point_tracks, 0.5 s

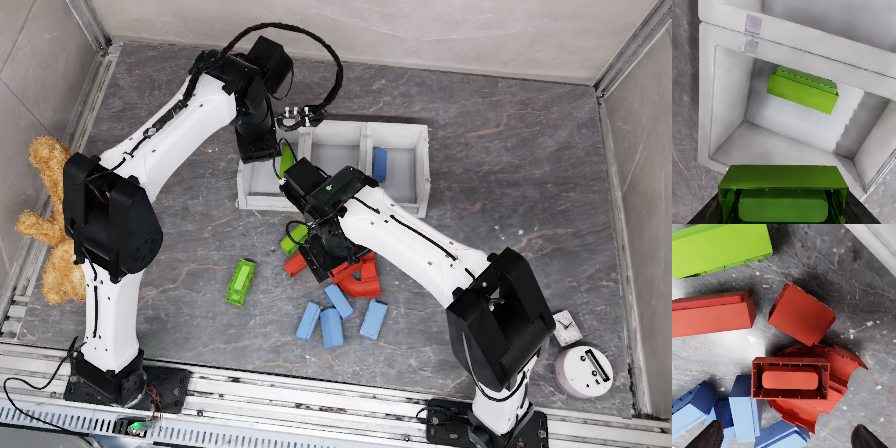R 10 58 832, 3 36 93, 85 -50 17, 78. L -141 -153 884, -4 18 98, 21 96 -16, 63. Camera 878, 2 -39 -92
0: (340.7, 233.8, 0.720)
1: (317.9, 271.6, 0.824)
2: (365.6, 243.0, 0.840)
10: (251.3, 115.7, 0.766)
11: (264.3, 162.6, 0.877)
12: (256.2, 120.9, 0.890)

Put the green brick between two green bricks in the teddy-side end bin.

0: (342.7, 239.2, 0.751)
1: (320.8, 276.0, 0.854)
2: (367.2, 247.8, 0.870)
10: (255.5, 128.4, 0.800)
11: (267.5, 168.1, 0.913)
12: (260.8, 134.1, 0.924)
